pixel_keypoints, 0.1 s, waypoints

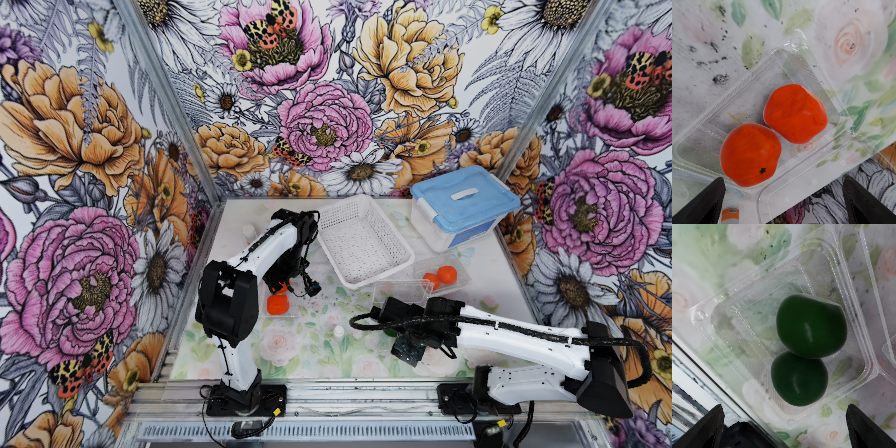R 190 299 755, 0 43 90, 48 -80 37, 83. L -157 173 847, -26 70 66, -57 44 -69, 83. Camera 891, 0 -64 -77

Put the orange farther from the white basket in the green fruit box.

R580657507560686513575637505 L455549503434604494460574503
